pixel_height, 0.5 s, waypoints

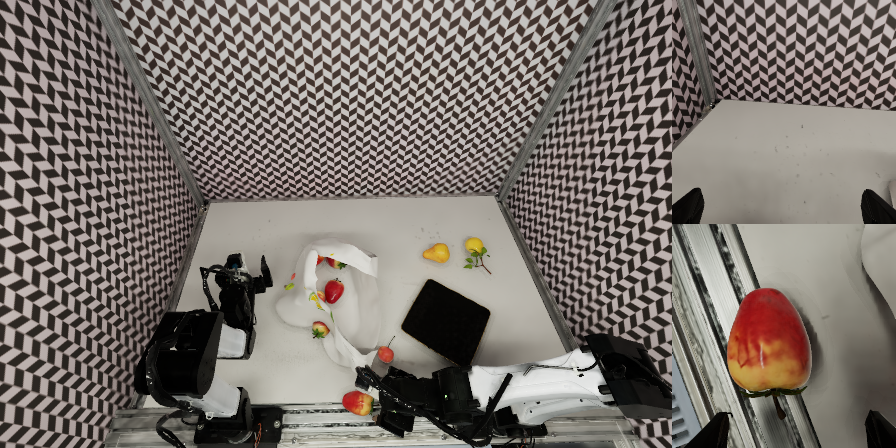R 93 831 148, -45 88 16, 33 0 94, 78. L -265 747 476, -14 10 99, 99 -1 14, 92. Camera 889, -1 77 63, 100 2 0

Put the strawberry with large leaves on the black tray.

R374396076504504511501 L246262142
